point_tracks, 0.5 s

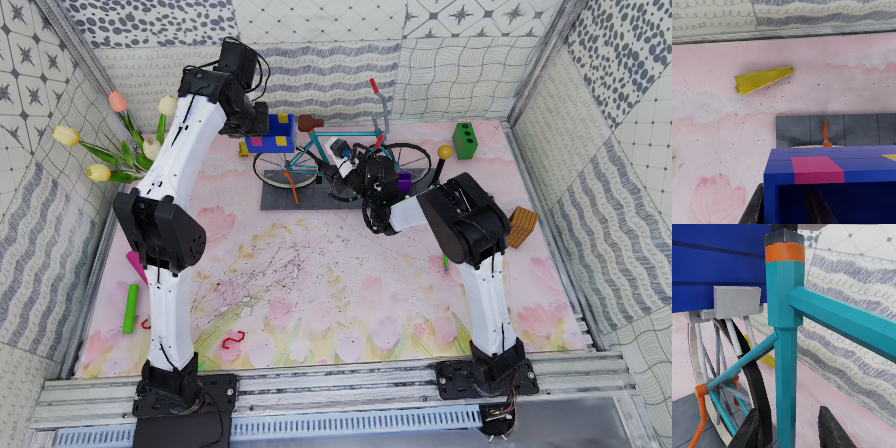R -27 -166 932, -71 -59 39, 68 -71 18, 34. L -188 -214 865, 1 2 100, 100 -1 -1, 21. Camera 858, -1 -51 -86
0: (361.1, 182.7, 0.886)
1: (317.2, 163.3, 0.928)
2: (332.3, 148.4, 0.937)
10: (238.9, 113.0, 0.745)
11: (261.8, 129.4, 0.865)
12: (243.6, 129.6, 0.865)

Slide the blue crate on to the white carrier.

0: (369.5, 188.2, 0.871)
1: (324.0, 168.2, 0.910)
2: (339.2, 152.9, 0.920)
10: (232.7, 110.4, 0.713)
11: (257.3, 120.0, 0.832)
12: (238.2, 120.2, 0.832)
